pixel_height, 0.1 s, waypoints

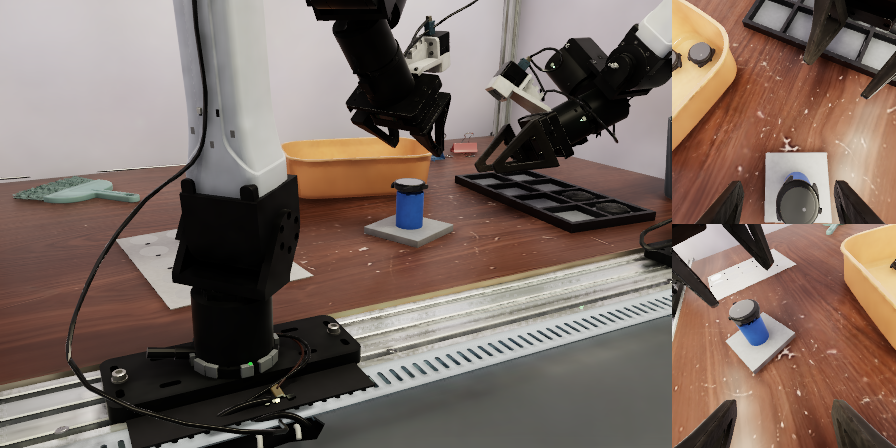R 215 190 830, -88 44 -17, -8 21 97, 65. L 100 148 780, 40 77 49, 75 4 -66, 63. Camera 266, 0 32 95, 100 0 0

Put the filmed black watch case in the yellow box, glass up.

R519168067485523472501 L408159099482503514501
